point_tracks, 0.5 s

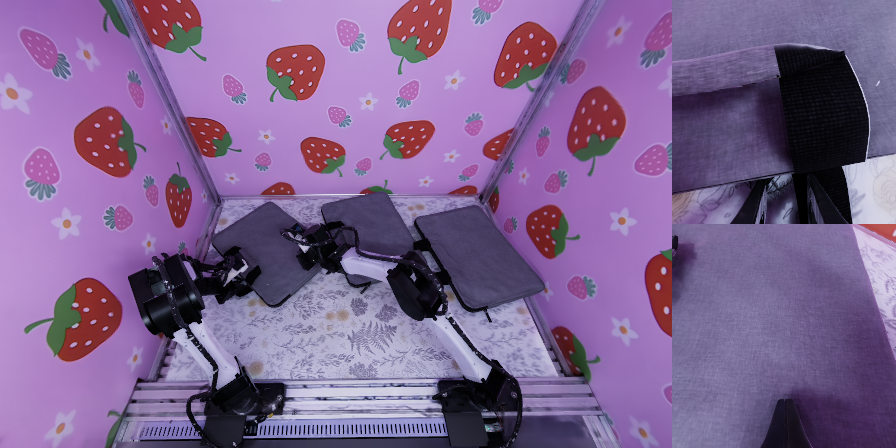R -125 100 1002, -59 1 81, 65 -58 48, 0. L -321 205 957, 56 14 82, 58 64 -50, 28. Camera 879, -1 -64 -77
0: (318.9, 254.7, 0.905)
1: (298.6, 253.9, 0.997)
2: (302.7, 250.4, 1.007)
10: (208.4, 286.2, 0.859)
11: (244.2, 290.0, 0.945)
12: (238.3, 279.4, 0.969)

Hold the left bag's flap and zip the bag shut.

0: (319.6, 257.0, 0.912)
1: (300.1, 256.8, 1.006)
2: (304.1, 253.2, 1.016)
10: (213.8, 293.3, 0.836)
11: (250.6, 296.6, 0.920)
12: (244.5, 286.0, 0.945)
